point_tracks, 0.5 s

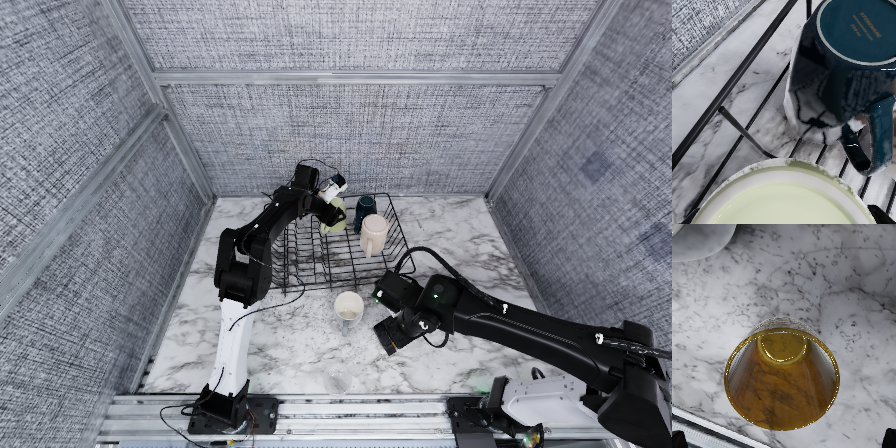R 154 260 656, -6 53 85, 87 -39 31, 95. L -2 -46 907, 58 11 81, 61 60 -52, 77. Camera 795, 0 -64 -77
0: (414.4, 319.4, 0.555)
1: (380.0, 343.2, 0.639)
2: (417.6, 319.1, 0.674)
10: (312.3, 204.4, 0.810)
11: (344.5, 218.9, 0.882)
12: (326.8, 202.3, 0.932)

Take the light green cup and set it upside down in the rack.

0: (414.4, 319.4, 0.555)
1: (380.0, 343.3, 0.639)
2: (417.7, 319.1, 0.674)
10: (313.8, 202.5, 0.801)
11: (343.3, 213.0, 0.881)
12: (333.1, 203.3, 0.911)
